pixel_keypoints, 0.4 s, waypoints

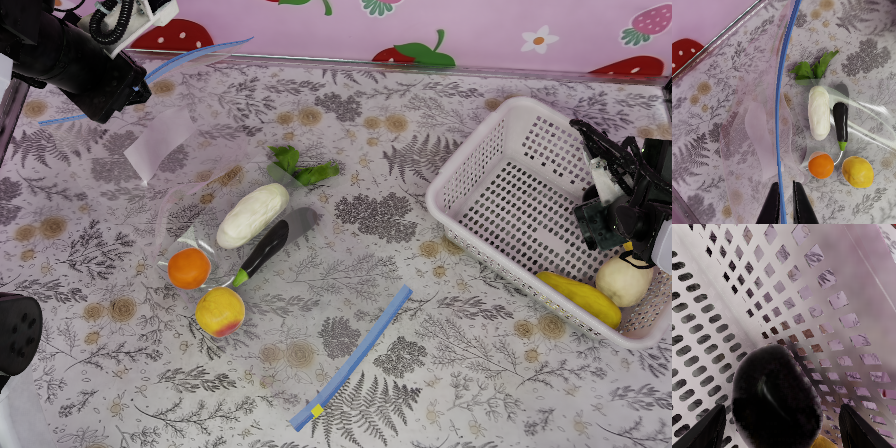R 402 -22 907, 16 -13 98, 90 -39 -20, 72. L -216 -144 673, 29 8 95, 72 64 -27, 8. Camera 839, 2 -48 -88

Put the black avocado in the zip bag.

R792499520736506517799468518 L223246500309310501297294498
